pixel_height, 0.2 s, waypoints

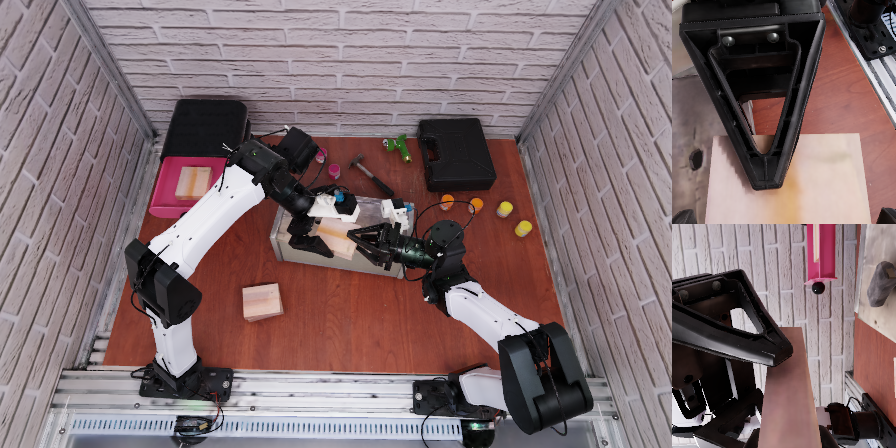R 43 727 365, -97 2 26, 1 100 -4, 21. L 5 715 370, 65 72 -25, -35 -2 -94, 87. Camera 961, 1 88 48, 100 -1 0

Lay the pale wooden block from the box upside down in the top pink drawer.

R354238234500500500484 L336234246500500500501
